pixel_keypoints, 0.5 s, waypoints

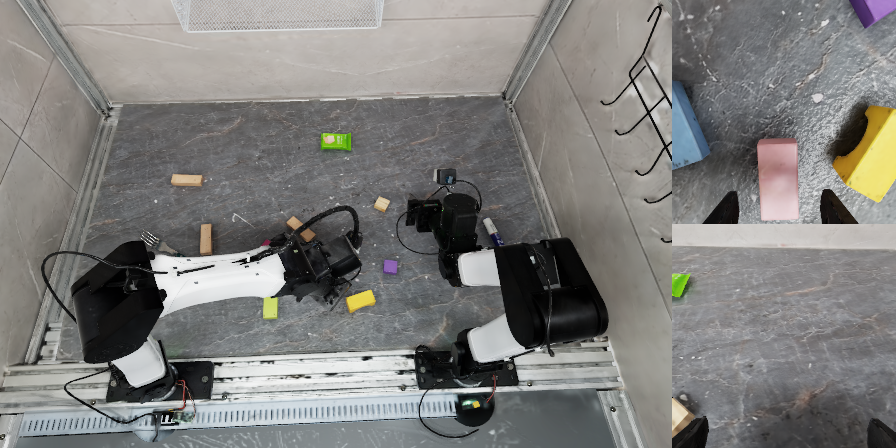R 222 -61 934, -7 -59 81, 100 -7 4, 93. L -15 129 850, 20 23 95, 76 58 -29, 48. Camera 862, 1 -47 -88

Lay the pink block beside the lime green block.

R609506500 L480593542506615537480584537
